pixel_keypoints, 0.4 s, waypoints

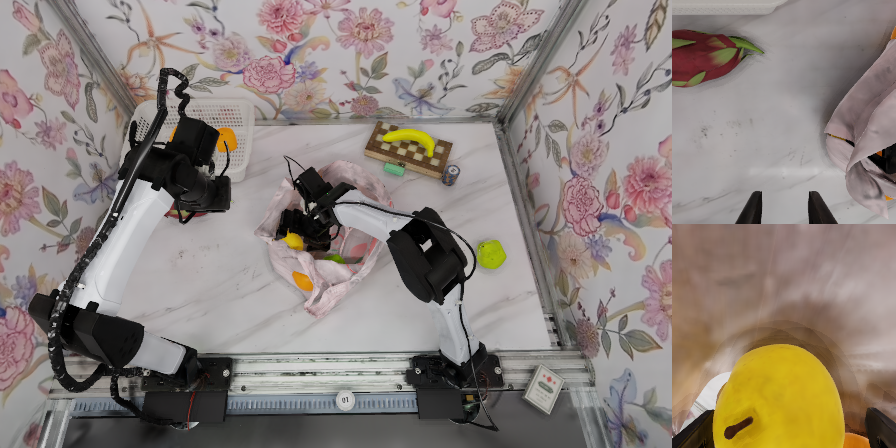R -107 45 962, -55 45 70, 83 35 44, 89. L -253 -46 796, 0 14 99, 100 -2 1, 30. Camera 931, -1 -46 -89

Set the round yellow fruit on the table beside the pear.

R478496516433518510473538515 L360447500392467500370468500
